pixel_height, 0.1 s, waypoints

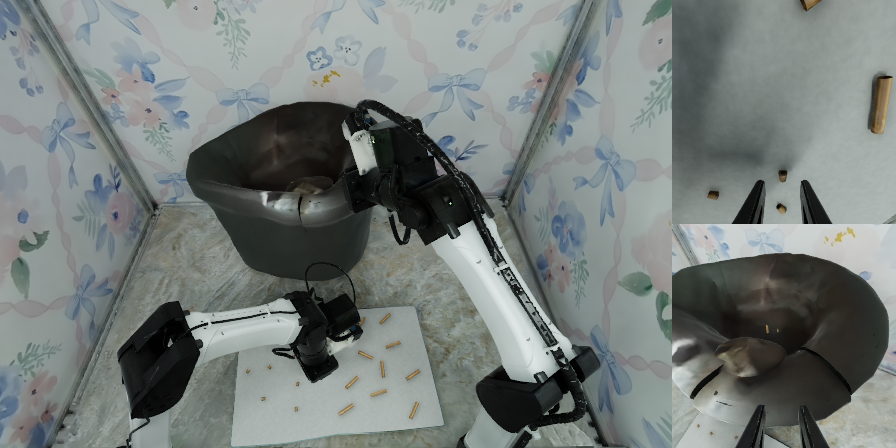R 11 447 503, -41 49 77, 89 1 47, 24. L -79 842 312, 0 100 0, 52 0 -86, 25. Camera 876, -3 75 66, 100 4 0

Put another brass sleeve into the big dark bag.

R377216389479518501501 L317368034500500500501
